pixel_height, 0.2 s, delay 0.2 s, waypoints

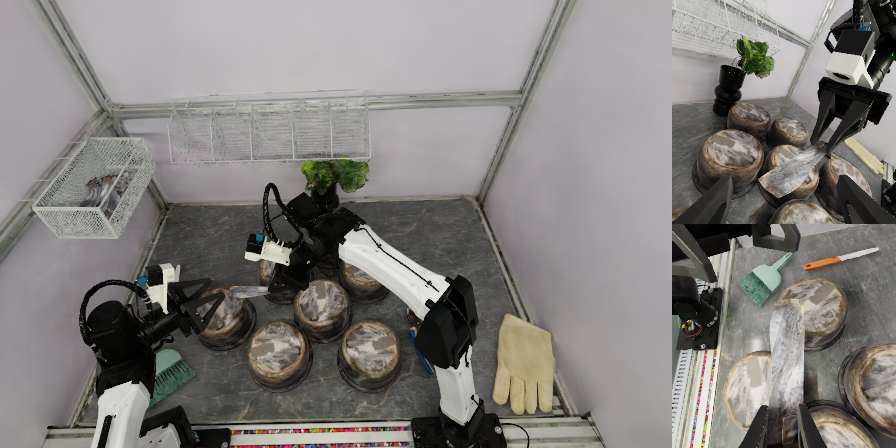R -152 656 393, -69 71 -15, 0 20 98, 22. L -281 640 371, 75 4 66, 62 -37 -69, 75. Camera 893, -2 76 65, 100 2 0

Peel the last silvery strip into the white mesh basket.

R288282293497473531489 L220296299524520487501
